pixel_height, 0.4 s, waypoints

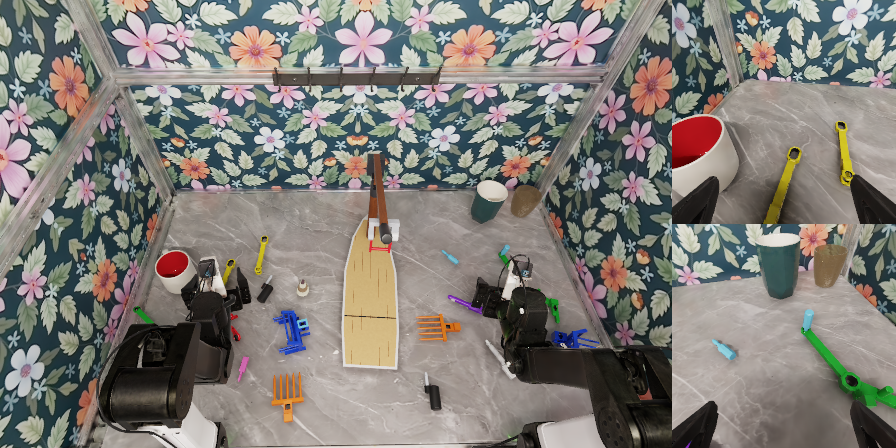R 392 816 471, 15 40 90, 98 3 -18, 96. L -278 793 484, -21 21 95, 98 3 21, 96. Camera 900, 0 78 63, 100 0 0

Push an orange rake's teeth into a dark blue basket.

R497288080485485488500 L222282099485516510500
